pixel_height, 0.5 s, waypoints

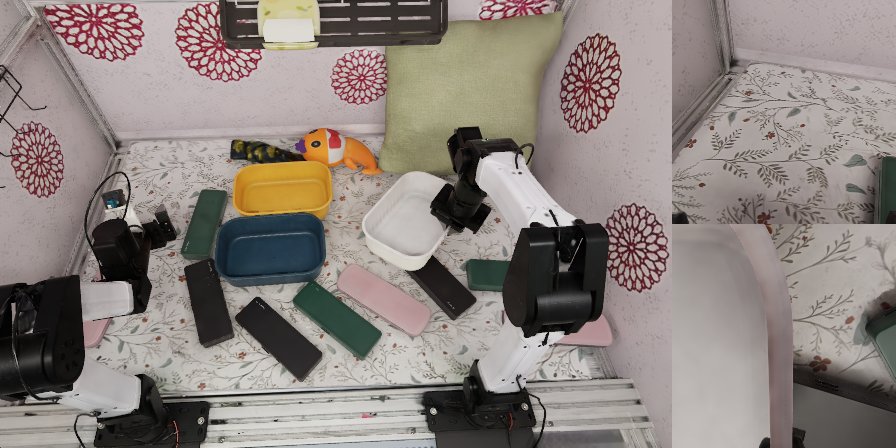R 242 712 488, -1 99 11, 80 7 -60, 5. L -428 712 521, -26 27 93, 96 -3 28, 93. Camera 838, 0 82 57, 100 0 0

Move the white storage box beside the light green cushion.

R480224125505574495495
